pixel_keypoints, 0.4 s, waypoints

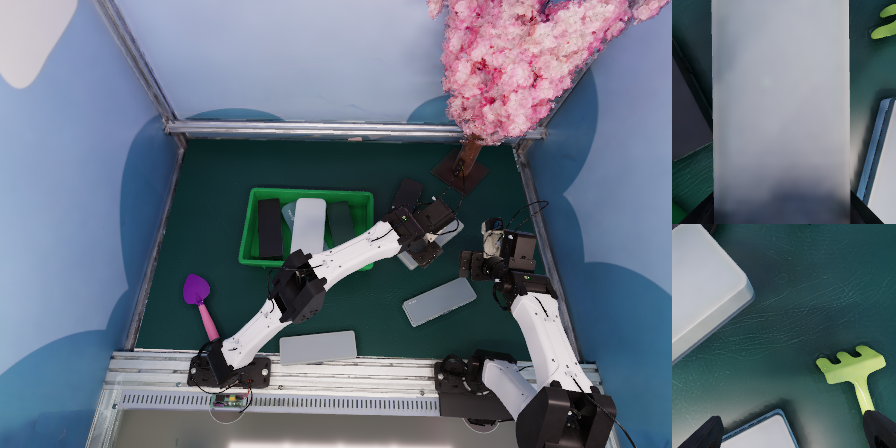R 369 90 935, 1 -13 99, 100 2 -1, 91. L 224 58 962, 34 18 92, 62 69 -36, 68. Camera 989, 0 -46 -89

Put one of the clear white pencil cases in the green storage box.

R657562507616544507662547506 L554513456568531472554514456
